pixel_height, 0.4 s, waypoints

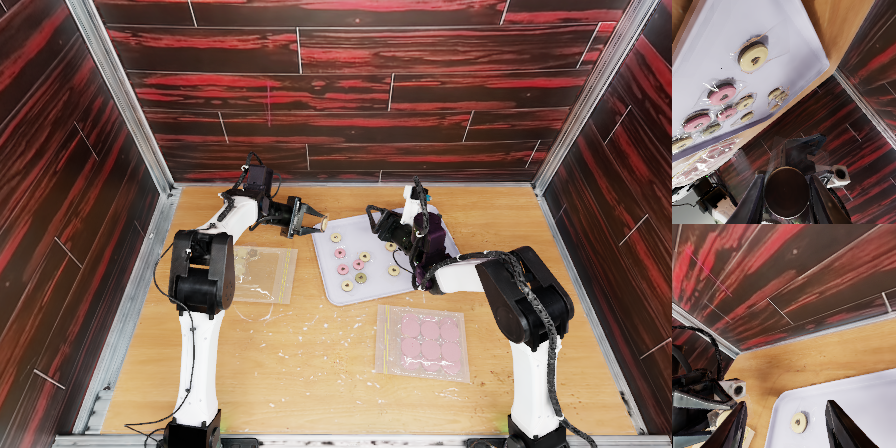R 104 751 642, -53 14 83, 69 64 33, 53. L -40 784 631, 89 45 11, 21 -61 77, 29. Camera 899, 0 78 63, 100 0 0

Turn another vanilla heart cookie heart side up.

R336211172513483548501 L313210163486491482497
